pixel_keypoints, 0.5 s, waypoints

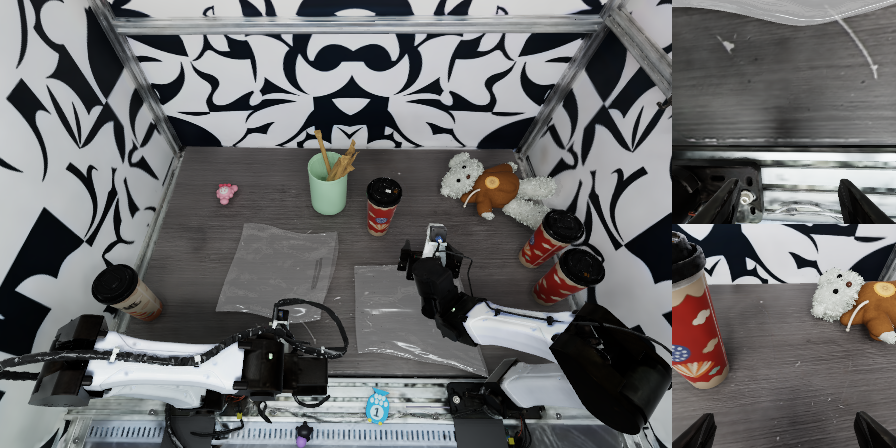R 221 53 845, 12 -61 79, 99 7 -9, 88. L -127 302 730, -9 30 95, 99 11 6, 61. Camera 854, 0 -54 -84

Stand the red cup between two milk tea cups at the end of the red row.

R577573513542523503588517519 L449766455472772445436760458
